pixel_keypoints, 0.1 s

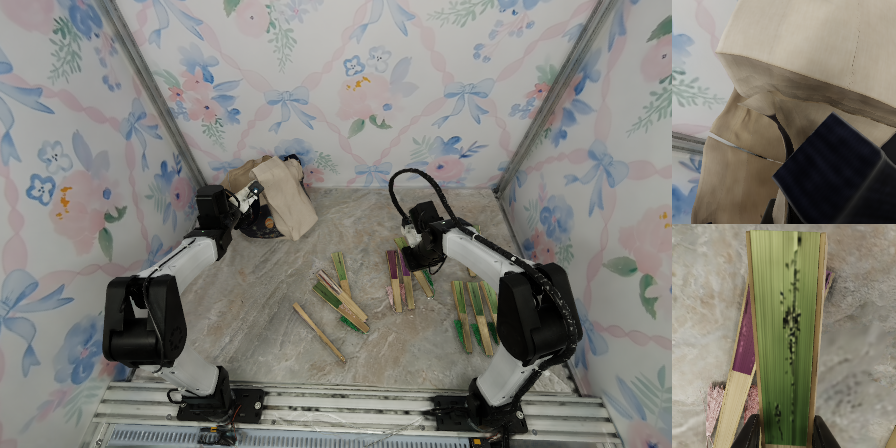R 227 115 870, -6 39 92, 96 -23 17, 29. L -288 -75 880, -2 -48 88, 63 67 39, 6. Camera 850, -3 -62 -78

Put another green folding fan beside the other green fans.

R611519528591539531601537524 L391490500406465498401459502
